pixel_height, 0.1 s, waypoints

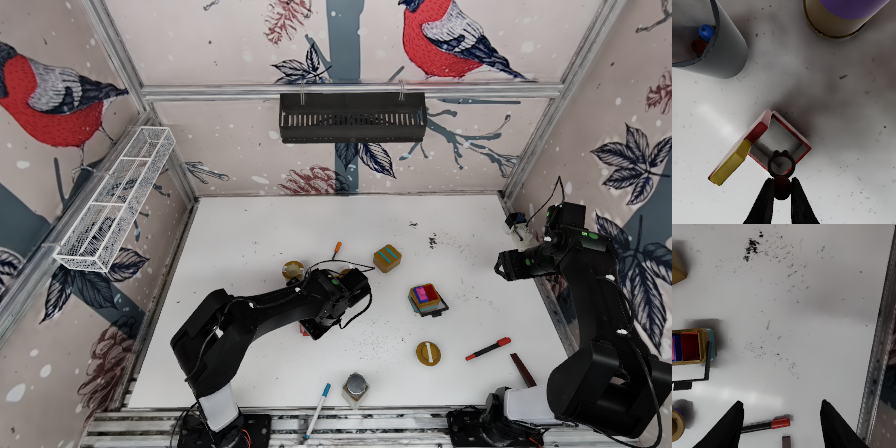R 420 693 435, -8 91 40, 98 0 18, 53. L -56 822 352, -22 95 22, 71 0 71, 13. Camera 883, -1 77 64, 100 1 0

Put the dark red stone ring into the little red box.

R510268189501499500499 L316322061500500499496
